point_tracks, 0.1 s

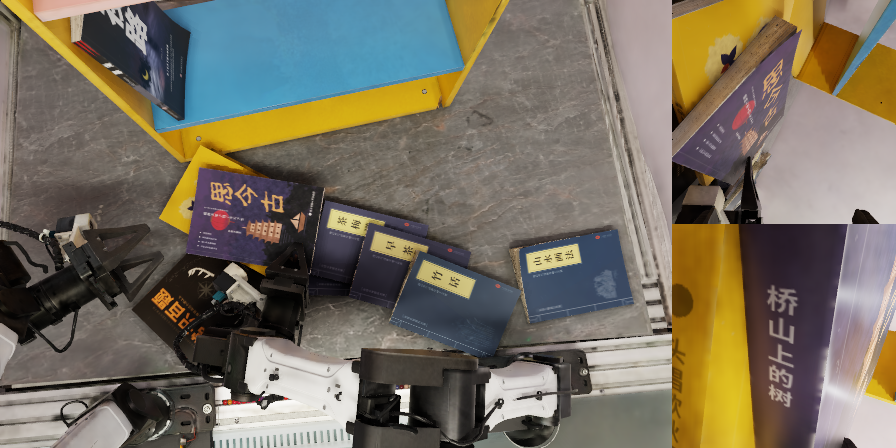R -66 57 721, 19 -79 58, 3 -59 -81, 46. L -279 33 632, 75 -50 43, 6 -60 -80, 66. Camera 756, 0 -18 -98
0: (277.8, 324.4, 0.651)
1: (297.6, 268.1, 0.748)
2: (295.9, 247.3, 0.694)
10: (62.7, 293.4, 0.581)
11: (137.0, 229.6, 0.598)
12: (154.4, 262.0, 0.666)

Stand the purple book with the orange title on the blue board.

0: (271.6, 327.8, 0.618)
1: (290.6, 265.3, 0.707)
2: (289.7, 250.8, 0.672)
10: (62.7, 293.4, 0.581)
11: (136.9, 229.5, 0.597)
12: (154.5, 262.0, 0.667)
